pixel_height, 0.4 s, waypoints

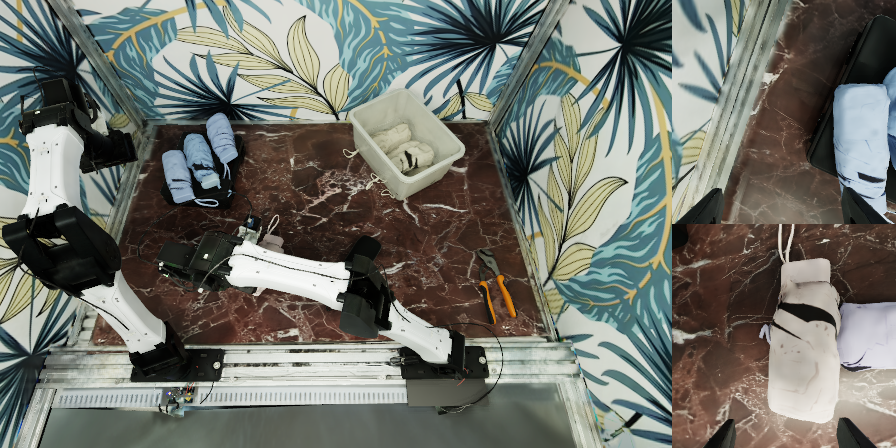R -196 743 283, -2 91 41, 94 15 -30, 60. L -511 680 532, -15 91 39, 94 0 35, 71. Camera 881, 1 88 47, 100 -1 0

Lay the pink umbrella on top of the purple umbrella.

R244266144502500500500 L118160201500500500501
